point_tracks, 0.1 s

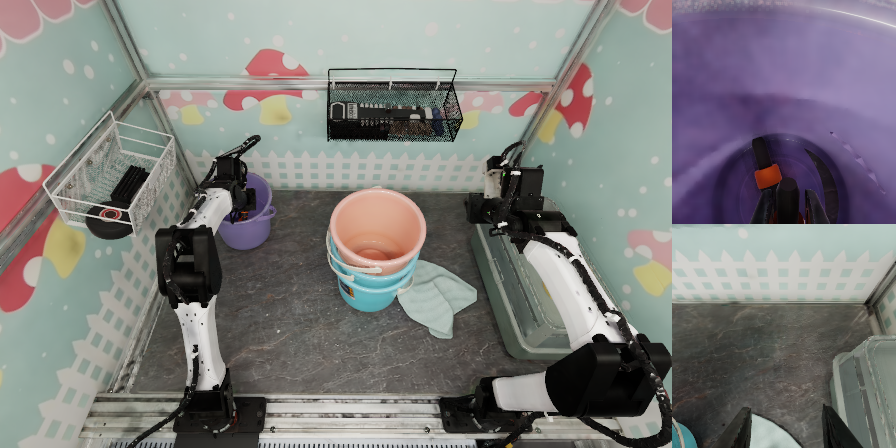R 350 -54 782, -1 -25 97, 100 1 1, 42. L -295 -69 1001, -8 2 100, 100 -4 8, 14. Camera 848, 2 -64 -77
0: (501.2, 212.8, 0.665)
1: (463.8, 202.3, 0.781)
2: (488.6, 202.6, 0.782)
10: (234.6, 198.7, 0.881)
11: (249.1, 202.3, 1.002)
12: (238.2, 202.7, 0.999)

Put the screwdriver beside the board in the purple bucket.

0: (501.2, 212.8, 0.665)
1: (463.9, 202.3, 0.781)
2: (488.6, 202.6, 0.782)
10: (234.4, 201.4, 0.892)
11: (247.7, 204.3, 1.013)
12: (241.4, 204.7, 1.012)
